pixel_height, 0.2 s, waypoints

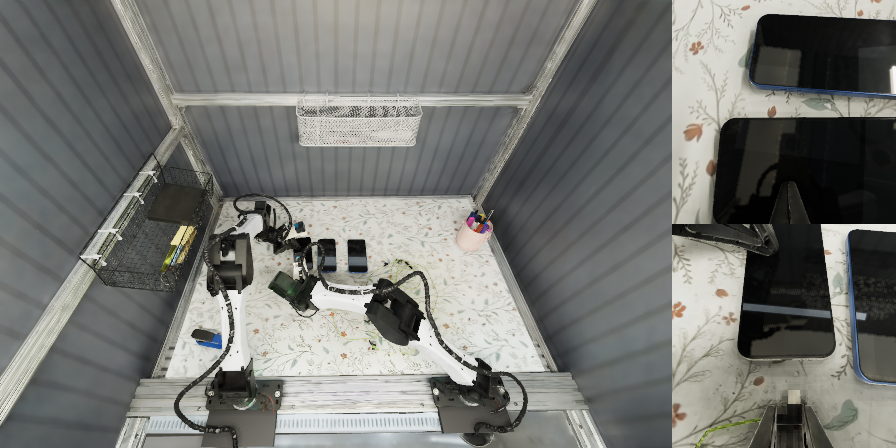R -117 878 463, -6 68 73, 99 -5 12, 18. L -156 871 600, 65 75 11, 13 4 -99, 0. Camera 894, 0 77 63, 100 1 0

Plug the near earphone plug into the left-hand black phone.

R304278030503503501482 L296249017496500502500
